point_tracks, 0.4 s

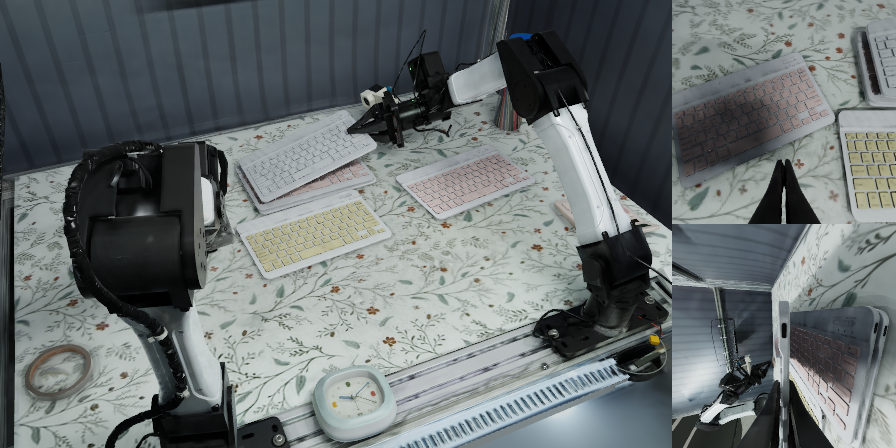R 37 -183 1171, -95 30 1, 21 67 72, 6. L -231 31 949, -28 22 94, 89 -30 34, 0. Camera 712, 0 -75 -66
0: (412.3, 114.0, 1.170)
1: (353.5, 126.8, 1.162)
2: (356.0, 137.1, 1.181)
10: (197.6, 227.3, 0.837)
11: (199.1, 241.0, 0.953)
12: (187.0, 244.9, 0.946)

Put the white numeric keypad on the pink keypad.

0: (409.0, 114.8, 1.165)
1: (349.8, 131.9, 1.162)
2: (358.0, 148.7, 1.198)
10: (197.7, 227.2, 0.837)
11: (199.1, 241.0, 0.953)
12: (187.0, 244.9, 0.946)
